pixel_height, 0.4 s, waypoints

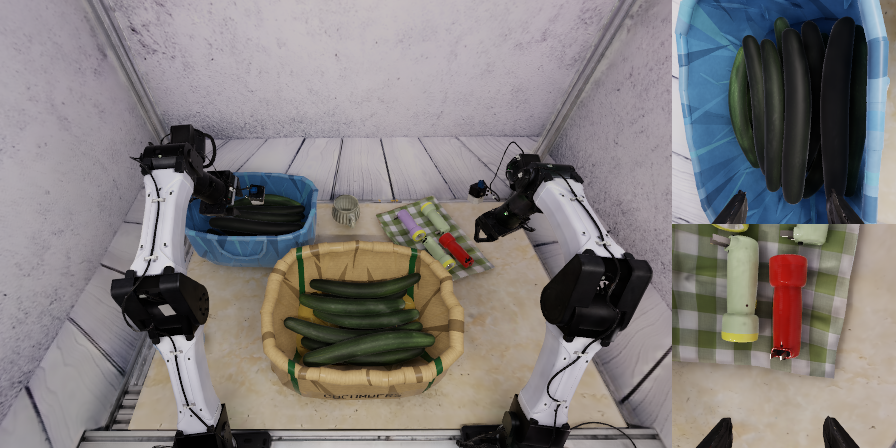R 393 627 517, -12 97 22, 89 1 45, 48. L -253 541 548, 25 86 45, -7 48 -88, 42. Camera 803, 0 75 66, 100 1 0

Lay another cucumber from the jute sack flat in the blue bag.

R486234175500500500499 L274237262479489497499
